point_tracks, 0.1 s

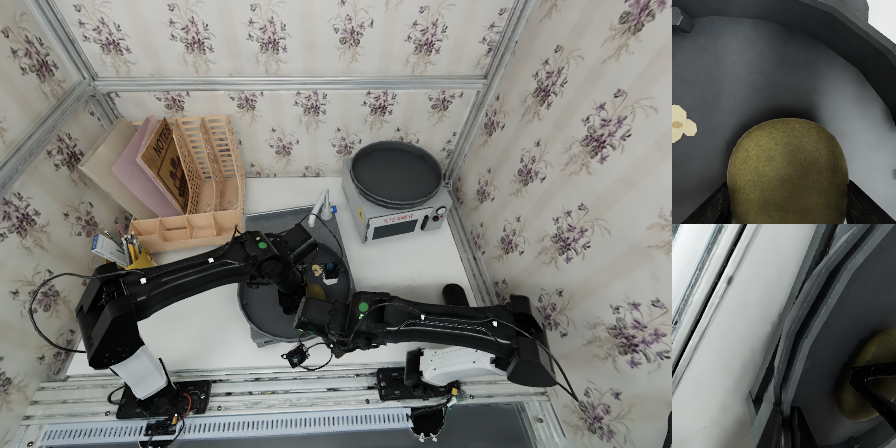R -20 244 720, -26 31 92, -53 -84 13, 5. L -78 181 772, 30 56 77, 21 75 -62, 68. Camera 844, 2 -62 -78
0: (341.4, 328.9, 0.610)
1: (330.2, 333.3, 0.718)
2: (324.6, 323.9, 0.721)
10: (284.2, 275.9, 0.679)
11: (307.6, 312.8, 0.745)
12: (302.4, 281.2, 0.800)

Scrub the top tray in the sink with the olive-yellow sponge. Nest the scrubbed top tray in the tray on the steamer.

0: (341.4, 328.9, 0.610)
1: (329.7, 332.3, 0.718)
2: (325.1, 324.7, 0.721)
10: (285.6, 282.4, 0.682)
11: (307.9, 312.3, 0.757)
12: (304.9, 295.3, 0.788)
